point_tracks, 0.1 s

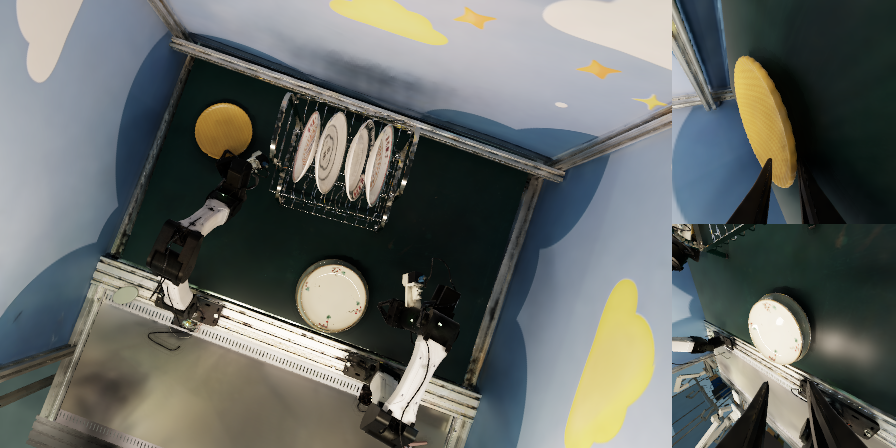R 138 224 1251, -53 -12 84, 80 25 54, 39. L -334 -211 1452, -27 -71 66, 18 63 75, 26. Camera 1457, 0 -7 -100
0: (417.7, 320.8, 1.150)
1: (379.2, 305.8, 1.234)
2: (395.7, 309.1, 1.267)
10: (233.4, 181.0, 1.373)
11: (231.4, 161.6, 1.470)
12: (226.0, 150.6, 1.435)

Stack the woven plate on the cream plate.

0: (419.8, 323.0, 1.137)
1: (380.4, 308.1, 1.221)
2: (396.8, 312.2, 1.254)
10: (233.6, 178.7, 1.377)
11: (232.5, 159.3, 1.474)
12: (227.3, 148.1, 1.439)
